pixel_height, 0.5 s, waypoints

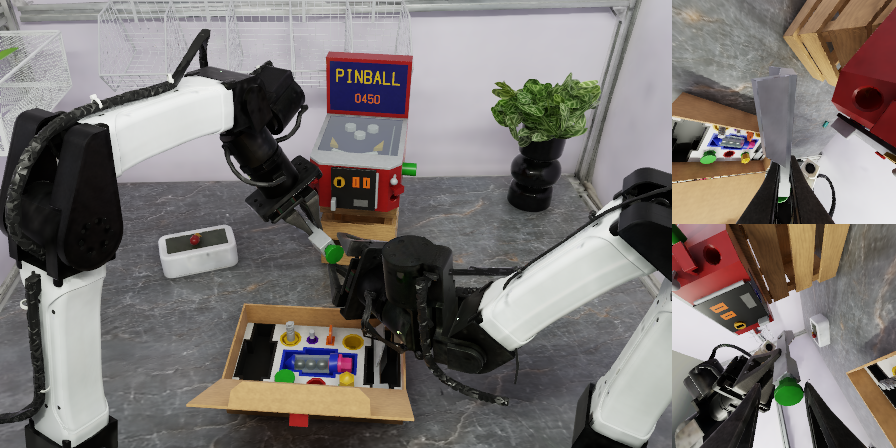R 5 496 621, -49 11 87, -27 92 -27, 46. L -37 493 678, 45 89 9, 75 -43 50, 8. Camera 678, 0 58 81, 100 0 0

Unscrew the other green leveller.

R339257175499498500501 L312227184500500500492
